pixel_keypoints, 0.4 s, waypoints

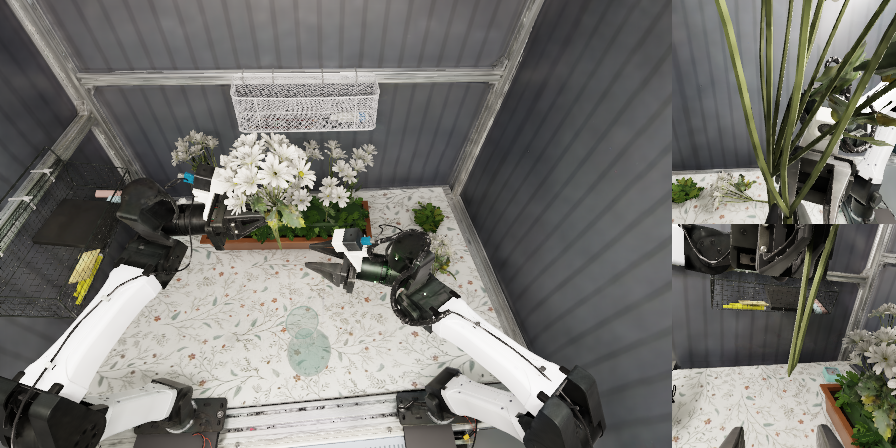R -43 65 623, -98 -17 9, 20 -84 51, 35. L -126 -14 561, 100 -4 -3, 2 77 -63, 5. Camera 880, 2 -63 -78

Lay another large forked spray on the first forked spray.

R533560472468560459477522477 L363495493428497495430484490
